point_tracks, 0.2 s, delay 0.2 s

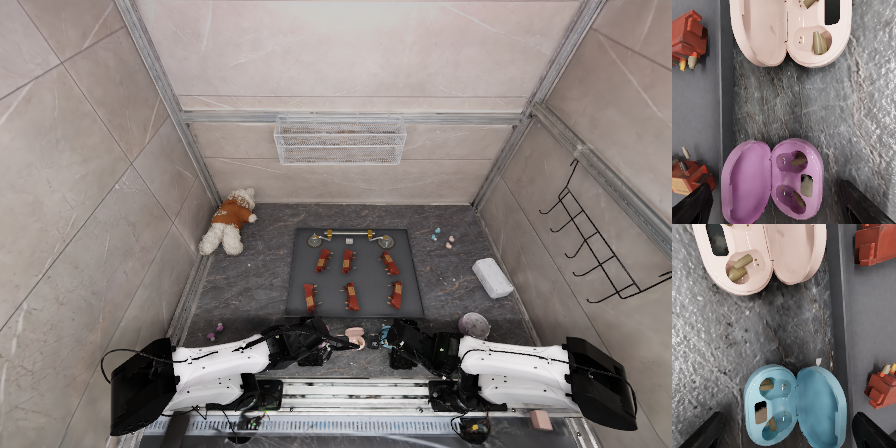R 175 350 828, -26 19 95, 14 -96 23, 84. L -54 345 829, 30 22 93, 4 97 -24, 83. Camera 902, 1 -64 -77
0: (414.6, 349.1, 0.714)
1: (391.9, 357.6, 0.816)
2: (394.9, 321.4, 0.840)
10: (301.6, 344.9, 0.718)
11: (318.5, 355.5, 0.817)
12: (317.8, 319.4, 0.841)

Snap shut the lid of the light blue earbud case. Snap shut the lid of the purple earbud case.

0: (414.2, 348.6, 0.719)
1: (391.9, 357.4, 0.821)
2: (394.5, 321.2, 0.844)
10: (300.8, 345.3, 0.723)
11: (317.6, 355.8, 0.822)
12: (317.4, 319.5, 0.846)
